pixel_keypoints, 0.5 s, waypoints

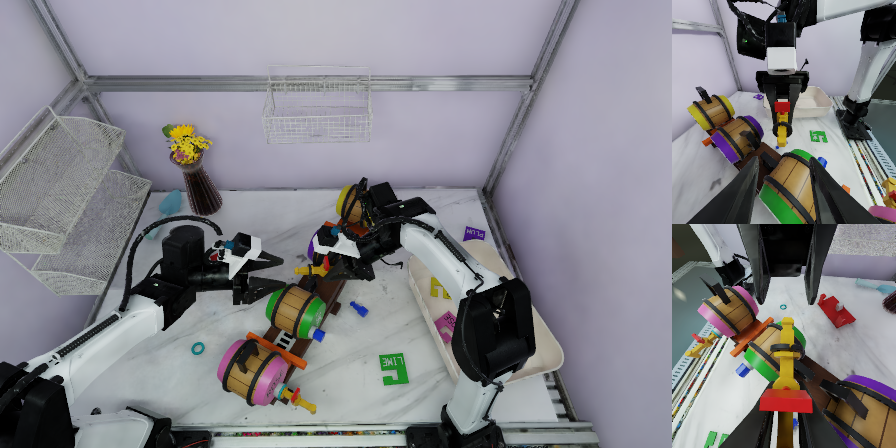R -17 103 782, -79 50 36, -18 -75 64, 19. L -118 100 745, 96 0 27, 18 75 -64, 52. Camera 884, 0 -64 -77

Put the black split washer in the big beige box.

R538532500493578508492566492 L401575517463594515459548519
